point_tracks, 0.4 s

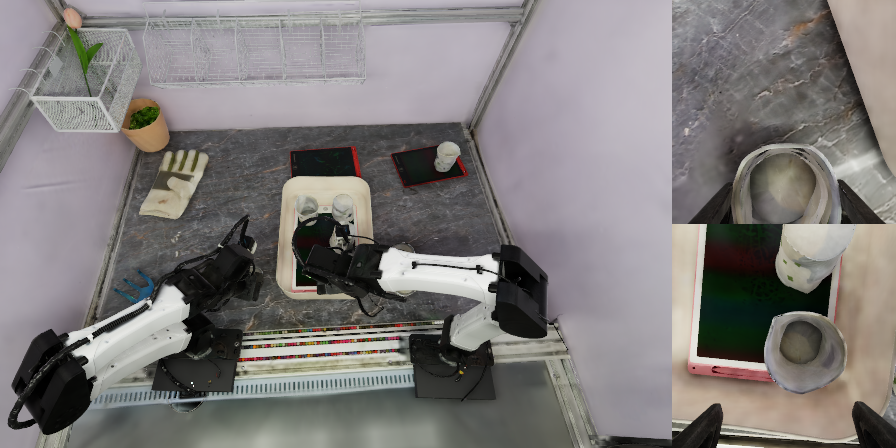R 18 123 852, -10 9 99, 99 -9 11, 91. L -225 143 923, 16 3 99, 96 23 -16, 61. Camera 916, 2 -50 -87
0: (350.2, 278.4, 0.733)
1: (320.4, 277.6, 0.846)
2: (366.0, 272.7, 0.858)
10: (228.3, 285.5, 0.805)
11: (263.9, 282.7, 0.917)
12: (235.4, 274.8, 0.930)

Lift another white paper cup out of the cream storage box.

0: (352.9, 274.3, 0.735)
1: (325.3, 269.4, 0.853)
2: (371.4, 266.2, 0.857)
10: (226.1, 285.7, 0.808)
11: (258.7, 281.8, 0.924)
12: (230.6, 275.2, 0.931)
